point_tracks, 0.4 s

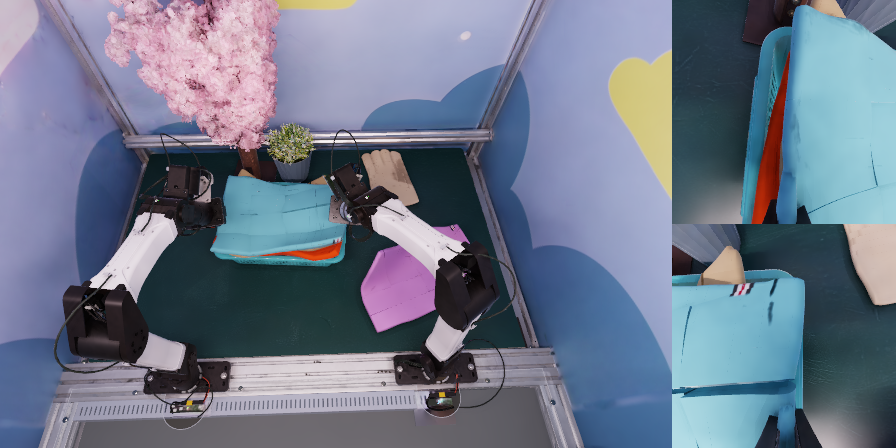R 24 -34 984, -14 -3 99, 98 11 14, 10. L -305 -24 975, 16 0 99, 97 -15 -16, 9. Camera 984, 1 -54 -84
0: (353.7, 210.6, 0.865)
1: (339.7, 210.4, 0.982)
2: (350.7, 211.7, 0.986)
10: (195.5, 213.7, 0.857)
11: (225.2, 214.0, 0.973)
12: (215.0, 215.7, 0.978)

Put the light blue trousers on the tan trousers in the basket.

0: (351.4, 206.8, 0.863)
1: (337.9, 203.9, 0.979)
2: (345.2, 205.2, 0.983)
10: (194.9, 209.6, 0.853)
11: (223.3, 206.4, 0.969)
12: (216.3, 207.7, 0.972)
